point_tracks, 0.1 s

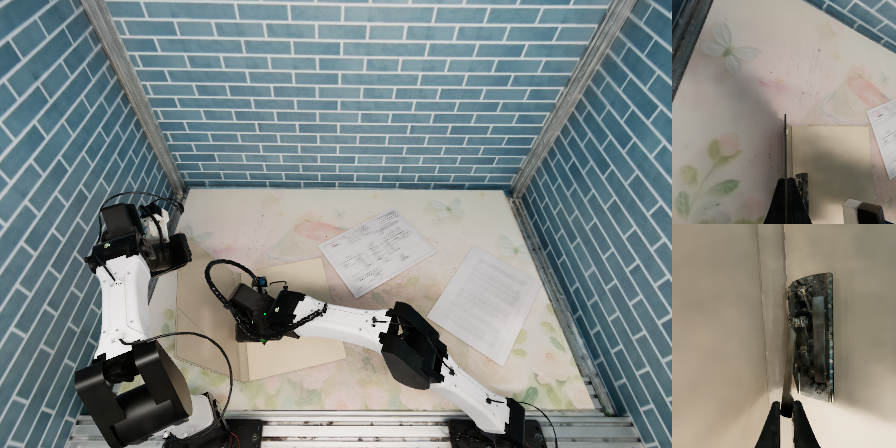R -213 261 881, -47 36 80, 88 14 46, 8. L -347 68 831, 14 2 99, 92 -38 -12, 3. Camera 896, 1 -63 -78
0: (264.5, 323.6, 0.785)
1: (243.4, 330.2, 0.875)
2: (254.8, 330.2, 0.888)
10: (153.0, 256.9, 0.713)
11: (190.6, 251.6, 0.830)
12: (182.2, 255.2, 0.833)

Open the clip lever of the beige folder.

0: (263.8, 322.5, 0.783)
1: (243.2, 328.2, 0.874)
2: (253.5, 328.3, 0.886)
10: (152.6, 256.7, 0.713)
11: (189.3, 251.3, 0.831)
12: (181.8, 254.6, 0.833)
